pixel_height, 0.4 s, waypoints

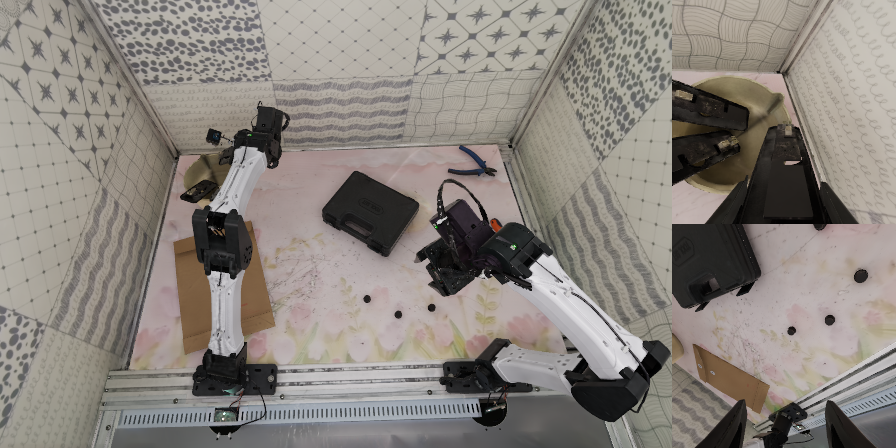R 177 734 315, -31 92 24, 51 38 -77, 55. L -300 778 694, -69 55 47, 27 -40 87, 49. Camera 977, -2 86 51, 100 2 0

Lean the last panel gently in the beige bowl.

R427271243500500500501 L234161186485501503475
